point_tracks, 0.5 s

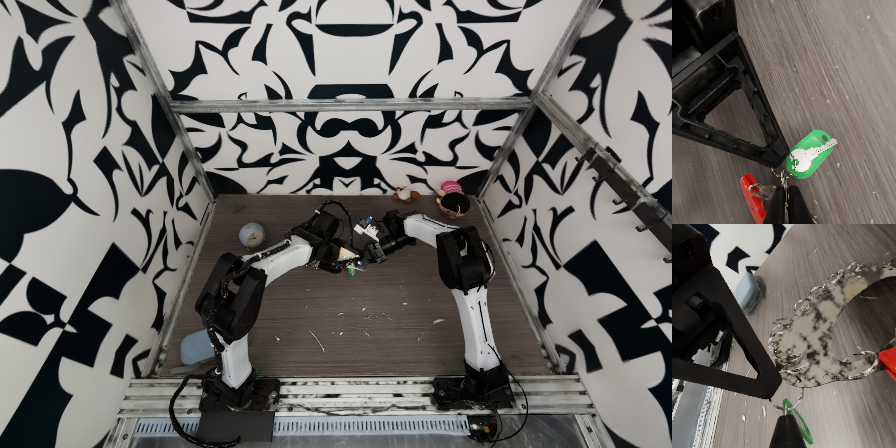R 67 120 928, -89 45 5, 3 -5 100, 1. L 30 117 910, 49 31 81, -32 93 -16, 1. Camera 885, 1 -62 -78
0: (389.6, 244.0, 0.923)
1: (356.8, 261.1, 0.918)
2: (356.5, 260.0, 0.939)
10: (325.8, 251.8, 0.813)
11: (344.3, 263.7, 0.909)
12: (346.4, 257.4, 0.912)

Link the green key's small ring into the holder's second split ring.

0: (389.5, 244.3, 0.923)
1: (356.8, 261.7, 0.920)
2: (356.7, 260.6, 0.940)
10: (325.4, 252.3, 0.813)
11: (343.1, 263.6, 0.911)
12: (345.1, 257.7, 0.914)
